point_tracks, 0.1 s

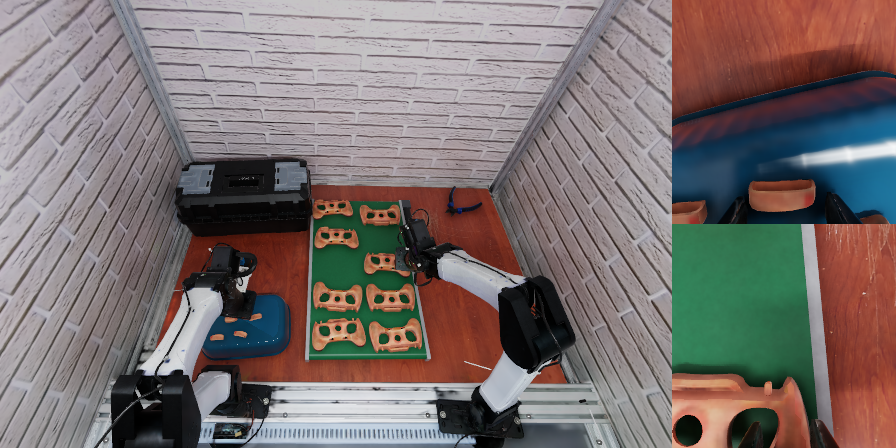R 217 108 967, -2 10 99, 100 7 1, 27. L -252 225 845, -1 42 91, 99 12 -5, 41. Camera 900, 4 -60 -80
0: (417.5, 259.7, 0.848)
1: (399.0, 258.6, 0.967)
2: (414.3, 259.6, 0.968)
10: (228.2, 298.9, 0.736)
11: (253.0, 309.7, 0.843)
12: (230.7, 306.7, 0.847)

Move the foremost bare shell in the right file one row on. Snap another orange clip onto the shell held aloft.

0: (416.3, 261.0, 0.857)
1: (398.4, 260.7, 0.976)
2: (413.9, 261.6, 0.976)
10: (228.2, 298.2, 0.737)
11: (252.7, 308.5, 0.846)
12: (230.7, 305.3, 0.848)
